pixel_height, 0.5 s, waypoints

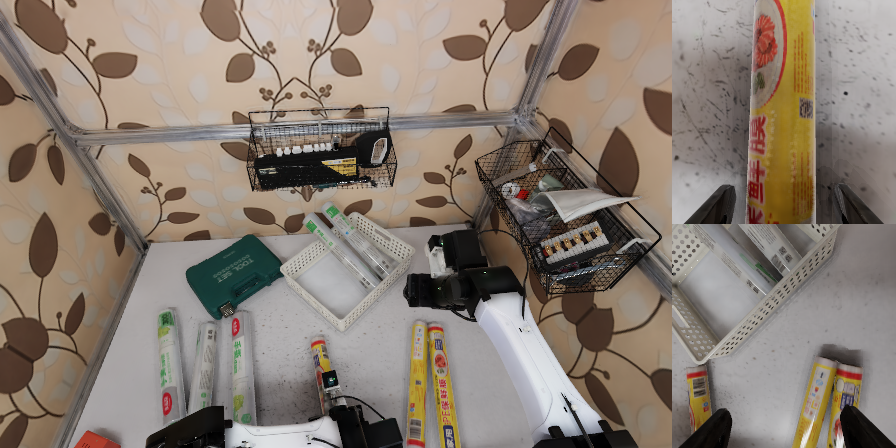R 176 654 416, -24 85 47, 97 24 6, 74. L -21 842 216, -13 85 50, 97 2 23, 65. Camera 869, -2 72 70, 100 2 0

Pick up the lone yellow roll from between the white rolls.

R422294215500500500501 L335421020497500498499
